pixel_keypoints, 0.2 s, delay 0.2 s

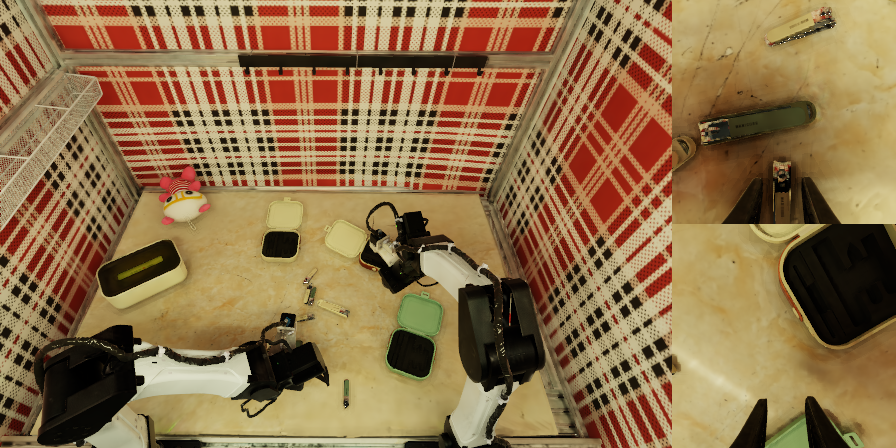R 138 142 953, -22 38 90, 82 -43 38, 26. L -110 318 856, 5 19 98, 99 10 -7, 26. Camera 883, 1 -64 -76

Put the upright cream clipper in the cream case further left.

R573564500548589501560578498 L441724500456709501448707499
